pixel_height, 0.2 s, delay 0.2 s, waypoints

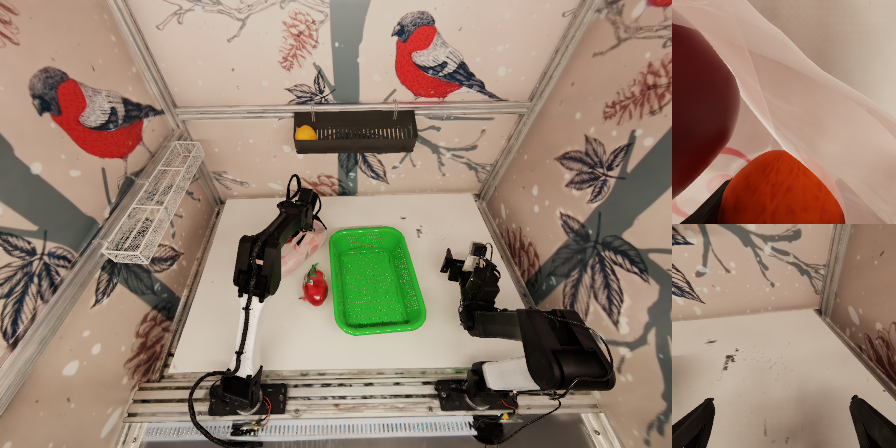R 400 739 475, 21 18 96, 98 -2 -21, 94. L -104 832 625, 9 95 31, 82 -25 52, 69. Camera 864, -1 77 64, 100 1 0

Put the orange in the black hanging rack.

R464255125 L312233045504500499494
